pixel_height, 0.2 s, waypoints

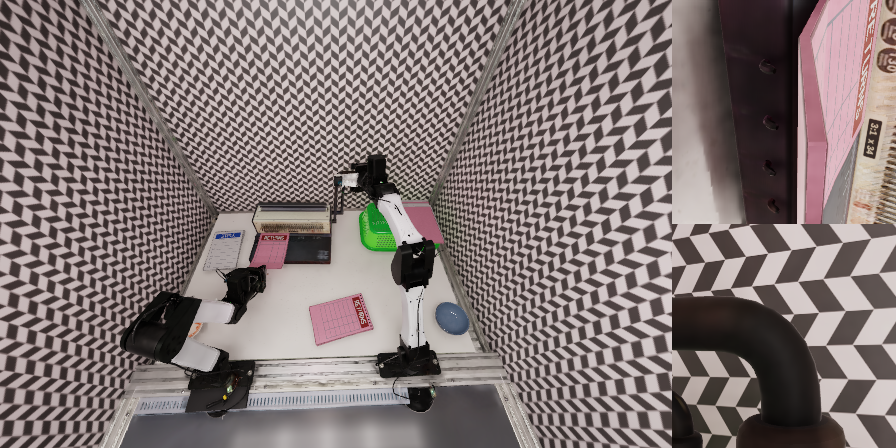R 57 551 748, -45 31 83, 1 -94 35, 55. L -301 815 466, 14 43 89, 0 -90 43, 2. Camera 883, 0 76 65, 100 0 0

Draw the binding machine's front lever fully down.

R351173331499500498501 L265260068503502500498
